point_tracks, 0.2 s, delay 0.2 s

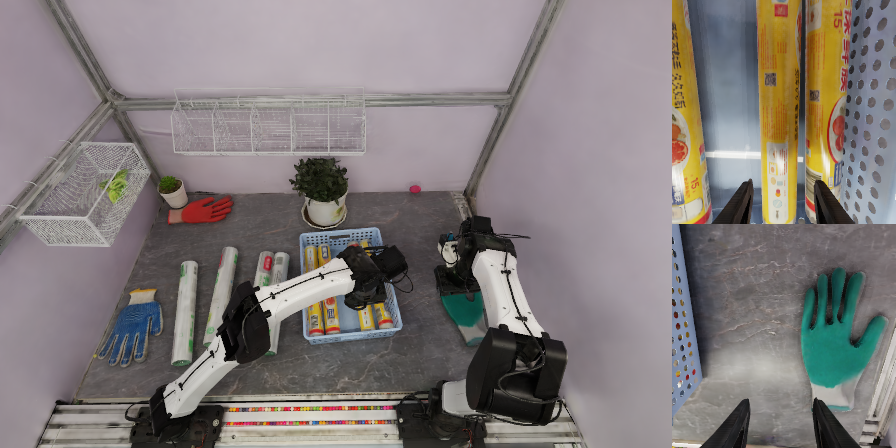R 289 164 820, -3 47 88, 99 -9 8, 46. L 78 197 863, 9 41 91, 99 -17 -2, 46. Camera 879, 0 -63 -77
0: (466.0, 271.9, 0.714)
1: (435.5, 288.8, 0.817)
2: (460.3, 286.3, 0.822)
10: (364.3, 286.4, 0.754)
11: (376.5, 294.5, 0.862)
12: (352.6, 298.5, 0.864)

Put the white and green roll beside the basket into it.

0: (466.0, 271.9, 0.714)
1: (435.6, 288.8, 0.817)
2: (460.2, 286.3, 0.822)
10: (345.2, 274.1, 0.720)
11: (363.2, 284.2, 0.825)
12: (338.4, 288.5, 0.830)
